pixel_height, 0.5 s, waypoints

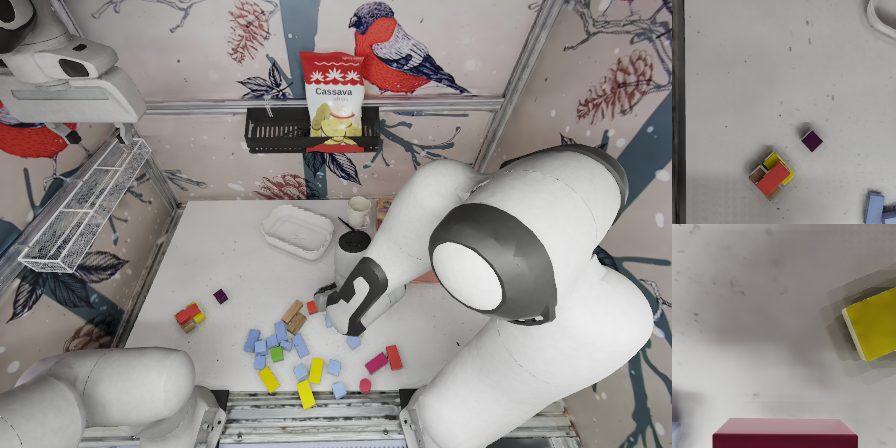R 38 796 390, 0 100 0, 92 0 39, 28. L -415 302 456, 0 100 -3, 100 0 -1, 78. Camera 881, 0 76 65, 100 0 0

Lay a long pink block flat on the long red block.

R301301090500435500494 L098137578500500500501
